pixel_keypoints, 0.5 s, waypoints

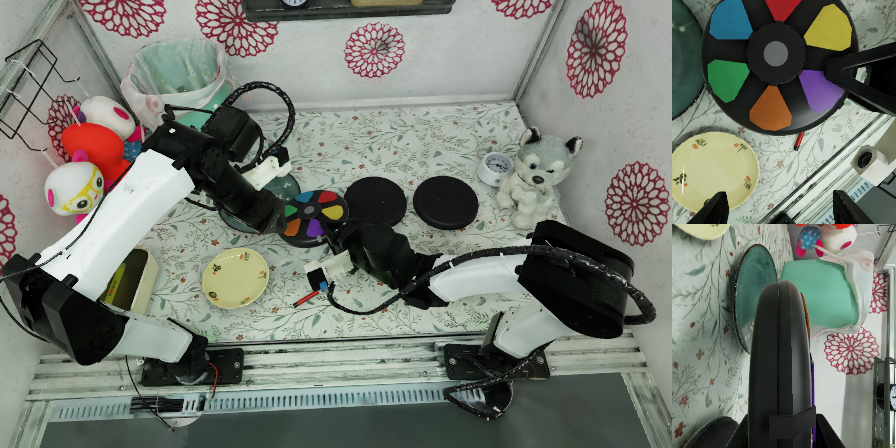R -16 14 814, -68 -40 61, -22 -68 -70, 32. L -127 -7 737, 36 41 84, 78 36 -51, 64. Camera 832, -2 -55 -84

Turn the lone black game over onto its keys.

R537548513494515497498503537 L393453499447512496414487500
